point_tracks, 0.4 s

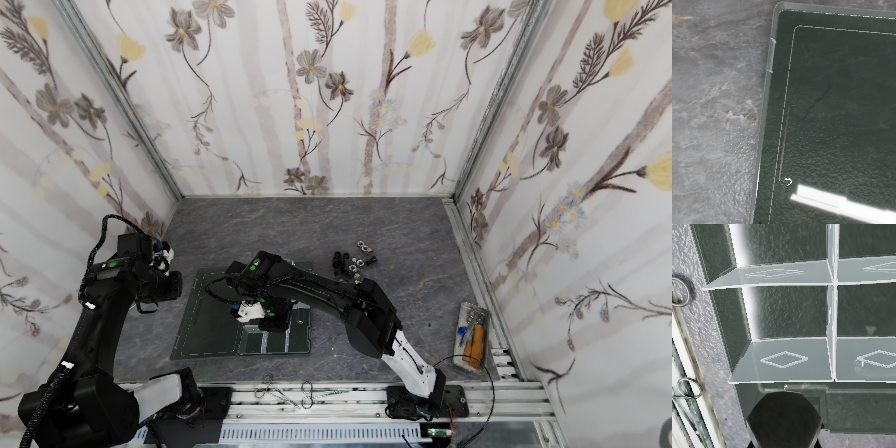R -142 270 776, 5 72 69, 8 -69 72, 15. L -438 182 794, -5 36 93, 99 -13 10, 20. Camera 887, 0 -64 -77
0: (273.2, 301.5, 0.693)
1: (280.9, 332.5, 0.763)
2: (283.6, 319.9, 0.788)
10: (149.9, 284.1, 0.682)
11: (181.7, 290.4, 0.796)
12: (166.3, 292.6, 0.792)

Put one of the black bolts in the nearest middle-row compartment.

0: (266.0, 306.1, 0.682)
1: (275.2, 334.9, 0.756)
2: (276.5, 327.6, 0.770)
